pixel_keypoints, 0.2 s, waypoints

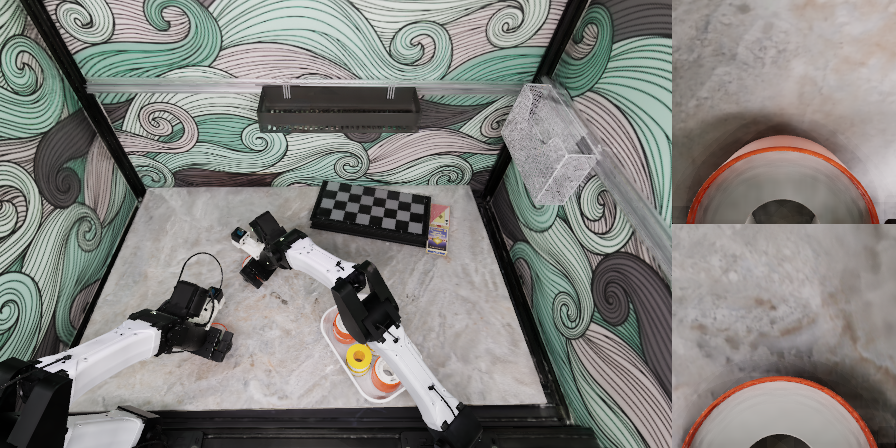R -221 118 1037, -52 30 80, 48 -67 57, 91. L -303 282 894, 9 38 92, 95 24 -19, 92. Camera 888, 1 -64 -77

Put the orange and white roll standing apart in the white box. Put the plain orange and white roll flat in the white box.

R436548498406587496432540501 L356663508397679509359660507
